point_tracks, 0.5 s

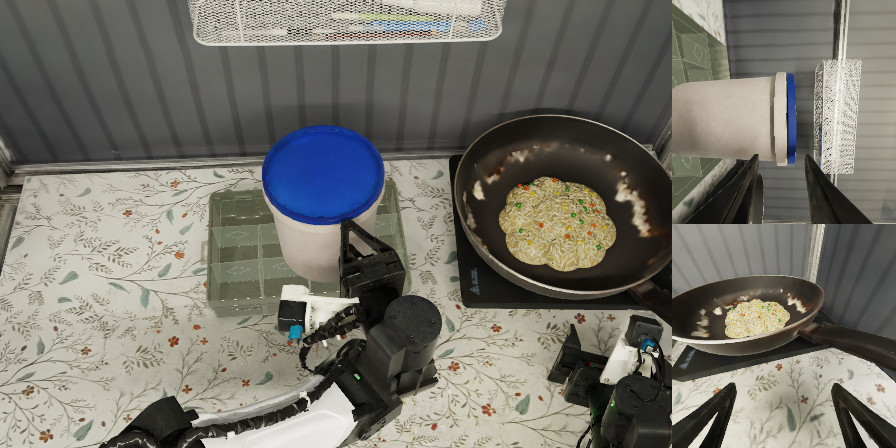R 357 155 879, 25 -59 77, 96 23 -14, 94. L 17 22 829, -35 -77 54, 2 -58 -81, 48. Camera 921, -1 -56 -83
0: (615.9, 417.6, 0.787)
1: (565.2, 332.1, 0.887)
2: (654.2, 354.1, 0.871)
10: (387.4, 324.6, 0.764)
11: (350.4, 226.3, 0.802)
12: (348.6, 257.1, 0.857)

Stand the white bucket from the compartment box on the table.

0: (615.9, 417.6, 0.787)
1: (565.2, 332.1, 0.886)
2: (654.2, 354.0, 0.871)
10: (381.9, 311.0, 0.770)
11: (348.0, 213.4, 0.809)
12: (346.6, 244.3, 0.863)
